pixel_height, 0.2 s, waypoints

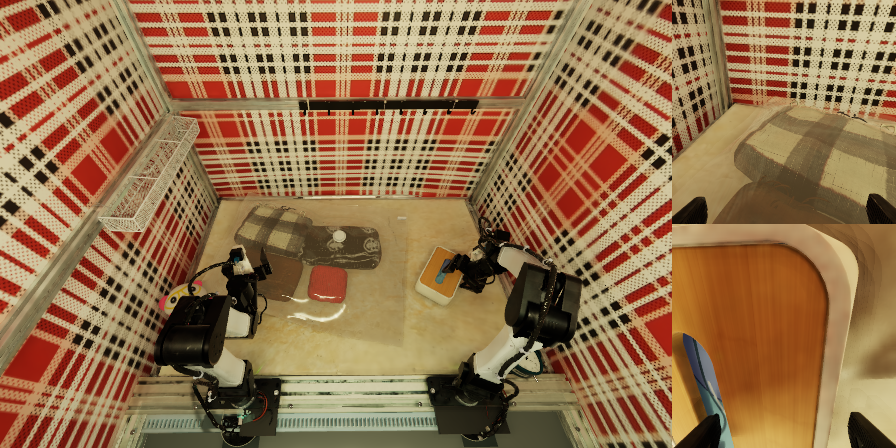R 407 840 451, -34 91 22, 76 41 -51, 74. L -285 746 485, -19 6 98, 98 -6 20, 92. Camera 892, 0 77 63, 100 0 0

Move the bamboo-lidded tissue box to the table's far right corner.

R454278052500500499496 L248254146
